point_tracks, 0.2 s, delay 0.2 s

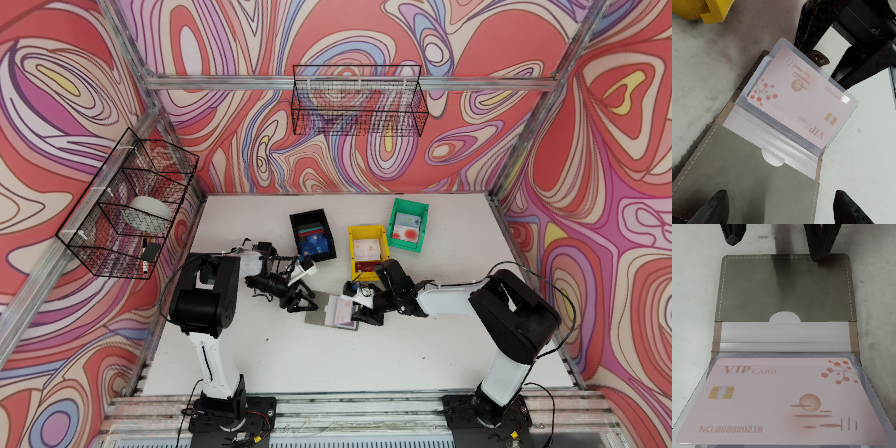R 50 250 903, -72 37 59, 15 -75 65, 43. L -69 222 898, 84 45 32, 20 30 -93, 56. Camera 878, 0 -64 -77
0: (387.0, 301.3, 0.833)
1: (351.9, 320.8, 0.882)
2: (354.3, 300.6, 0.923)
10: (274.5, 285.0, 0.860)
11: (313.7, 308.3, 0.863)
12: (310.4, 294.4, 0.934)

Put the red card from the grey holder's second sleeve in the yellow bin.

0: (367.4, 294.0, 0.821)
1: (331.8, 313.2, 0.869)
2: (335.3, 292.7, 0.910)
10: (266.3, 279.6, 0.845)
11: (308.0, 297.5, 0.855)
12: (302.2, 294.5, 0.909)
